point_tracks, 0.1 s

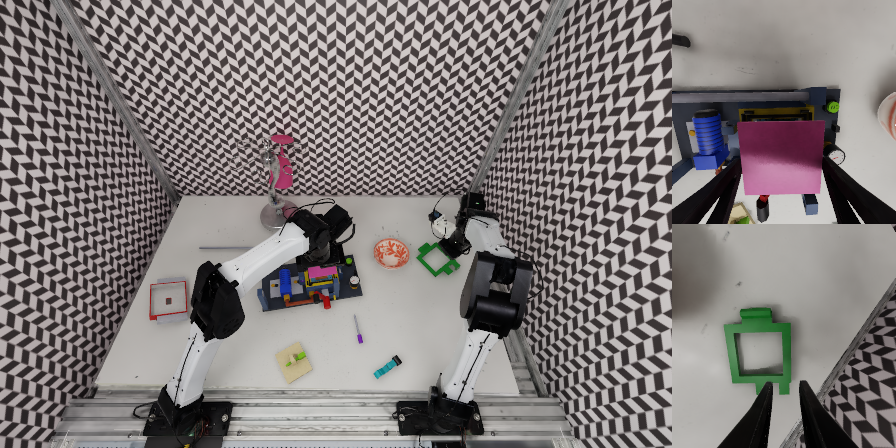R 361 80 968, 6 35 93, 82 -55 16, 29. L -43 115 899, 1 41 91, 98 -17 7, 82. Camera 880, -1 -63 -77
0: (462.6, 237.5, 0.856)
1: (444.4, 253.8, 0.965)
2: (456.2, 245.0, 0.972)
10: (318.7, 249.6, 0.790)
11: (338.2, 260.3, 0.903)
12: (304.0, 266.4, 0.896)

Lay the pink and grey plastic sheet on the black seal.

0: (462.2, 237.4, 0.860)
1: (443.2, 252.7, 0.970)
2: (454.8, 243.9, 0.978)
10: (319.7, 253.3, 0.803)
11: (335.9, 263.9, 0.917)
12: (304.4, 268.7, 0.907)
